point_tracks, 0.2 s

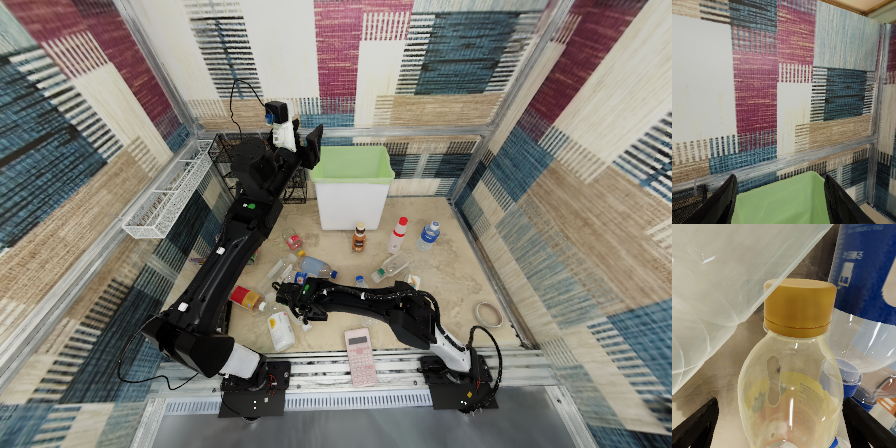R -53 264 756, 9 23 97, 4 -97 22, 89. L -66 -228 494, 41 -85 32, 90 34 -26, 61. Camera 795, -1 -62 -78
0: (315.2, 301.4, 0.639)
1: (320.6, 313.1, 0.744)
2: (322.4, 281.3, 0.768)
10: (282.9, 166.4, 0.455)
11: (323.2, 131.6, 0.484)
12: (293.3, 123.9, 0.504)

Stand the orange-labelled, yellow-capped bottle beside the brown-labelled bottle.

0: (315.3, 299.8, 0.646)
1: (319.9, 311.8, 0.750)
2: (321.7, 280.2, 0.775)
10: (282.9, 166.4, 0.455)
11: (323.0, 131.6, 0.484)
12: (293.5, 124.0, 0.504)
